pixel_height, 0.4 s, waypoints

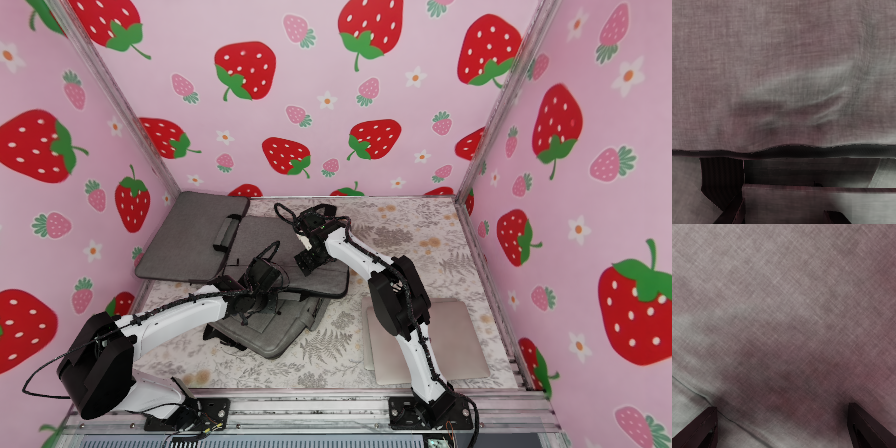R -82 800 497, -22 94 27, 80 1 60, 89. L -224 813 368, 2 92 39, 100 0 -7, 39. Camera 879, -2 78 63, 100 2 0

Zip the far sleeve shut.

R318265067496500497501 L267301058501499502501
